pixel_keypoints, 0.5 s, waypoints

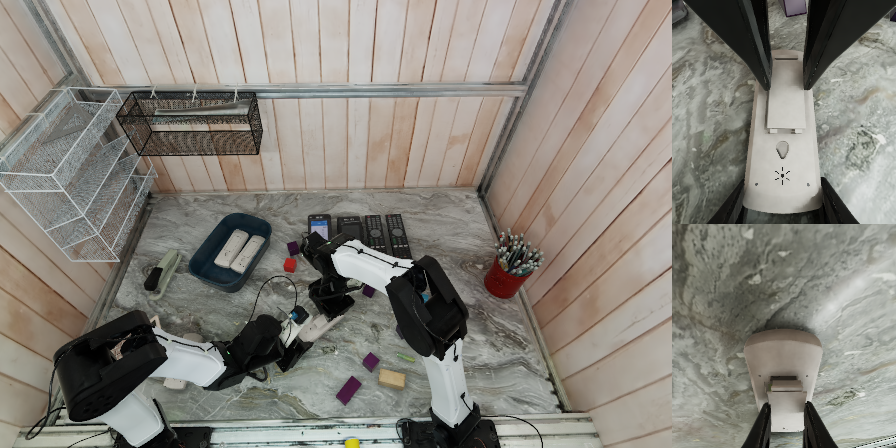R -23 228 916, -14 72 68, 65 58 -48, 24. L -84 285 907, 60 1 80, 65 57 -49, 48. Camera 891, -1 -64 -77

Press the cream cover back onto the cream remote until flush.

R497593511486630506495646510 L431689500474682502460657498
